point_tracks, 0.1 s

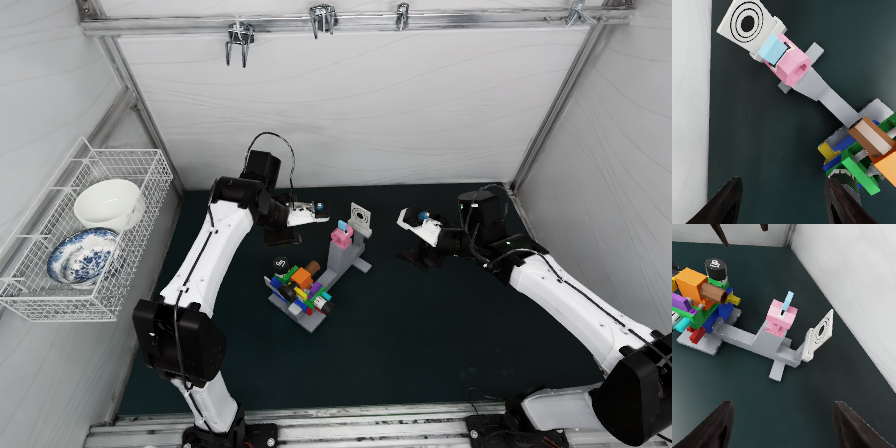R 156 36 789, -71 -2 70, 38 -86 36, 71. L -94 8 815, 34 24 91, 10 95 -29, 62. Camera 875, -1 -64 -77
0: (456.2, 243.1, 0.705)
1: (399.2, 258.0, 0.773)
2: (411.5, 222.8, 0.805)
10: (268.8, 213.6, 0.706)
11: (296.5, 244.7, 0.803)
12: (294.2, 210.8, 0.827)

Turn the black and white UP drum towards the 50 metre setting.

0: (456.2, 243.1, 0.705)
1: (399.0, 258.3, 0.773)
2: (411.4, 222.6, 0.805)
10: (268.5, 215.0, 0.714)
11: (287.5, 253.0, 0.805)
12: (292.1, 220.0, 0.837)
